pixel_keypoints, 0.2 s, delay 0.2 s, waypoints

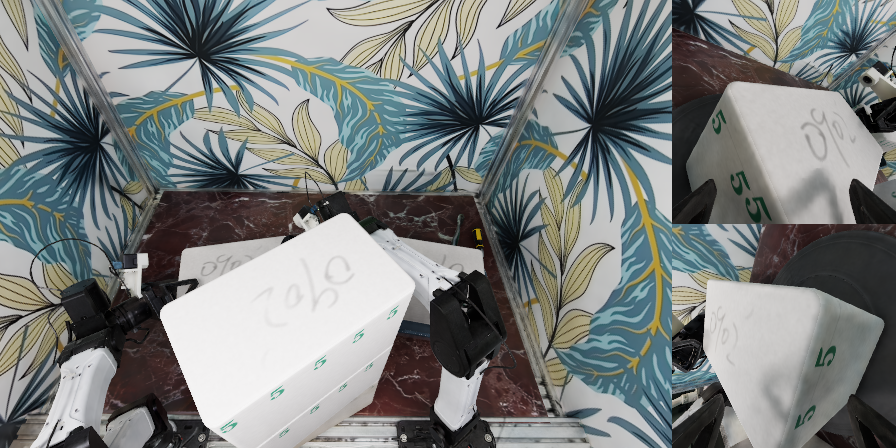R -109 92 804, -79 35 50, 59 20 78, 94. L -345 134 774, 60 -41 69, 72 -11 -69, 93. Camera 877, 2 -63 -78

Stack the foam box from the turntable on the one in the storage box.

R494533489435554488469562490 L293632487358587481336582489
